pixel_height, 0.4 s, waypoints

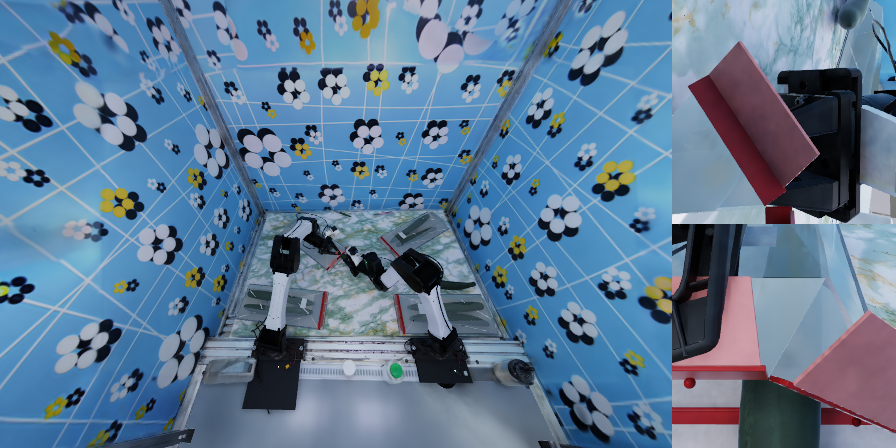R 20 893 523, -71 34 62, 66 1 75, 24. L -23 838 528, 85 39 -34, 31 -91 -28, 1. Camera 915, -3 76 65, 100 4 0

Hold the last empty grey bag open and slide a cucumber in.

R337251035513499514496 L338253082497498497499
